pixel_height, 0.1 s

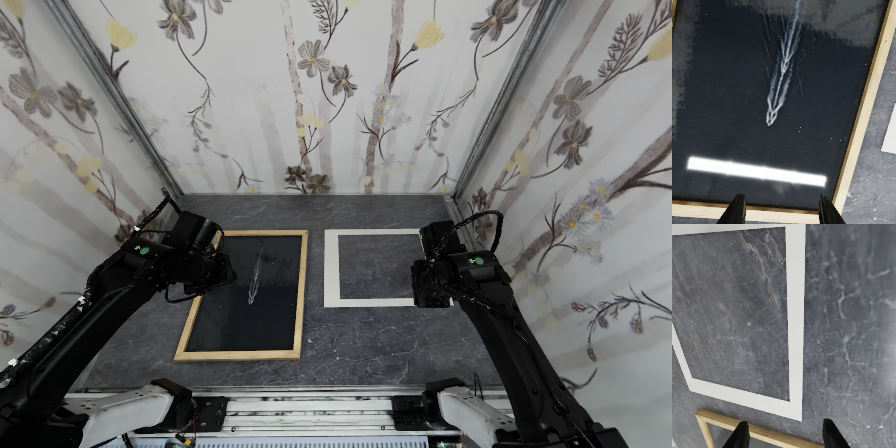R 208 609 298, -3 95 32, 0 32 -95, 38. L -270 604 319, 13 93 33, 95 -22 24, 40. Camera 803, 0 77 64, 100 -1 0

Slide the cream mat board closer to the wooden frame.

R419286200503499499501 L226279199500500500501
